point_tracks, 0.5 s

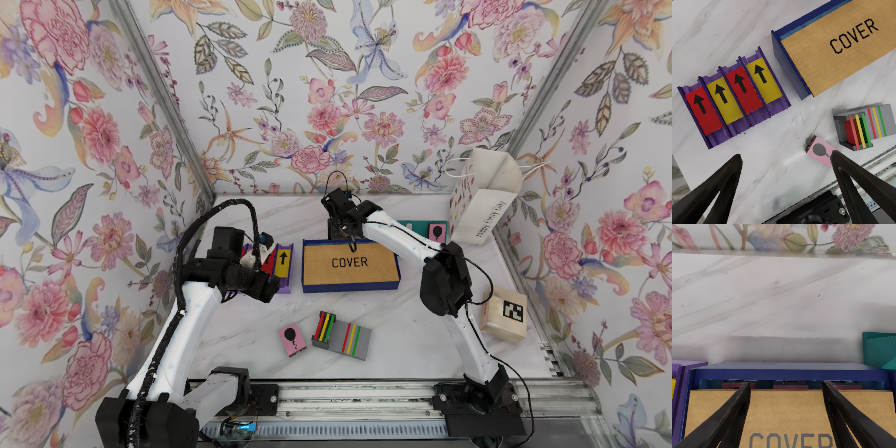R 33 23 954, -4 12 99, 100 -4 4, 75. L -196 148 776, 22 23 95, 89 34 -29, 94. Camera 881, 0 -64 -77
0: (349.2, 227.1, 0.835)
1: (331.6, 231.7, 0.952)
2: (360.7, 230.4, 0.956)
10: (237.3, 277.2, 0.662)
11: (279.9, 288.7, 0.759)
12: (244.4, 271.5, 0.792)

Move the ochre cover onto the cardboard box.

0: (349.4, 238.5, 0.869)
1: (332.8, 242.8, 0.986)
2: (361.3, 241.4, 0.989)
10: (237.4, 277.2, 0.662)
11: (279.9, 288.6, 0.759)
12: (244.5, 271.5, 0.792)
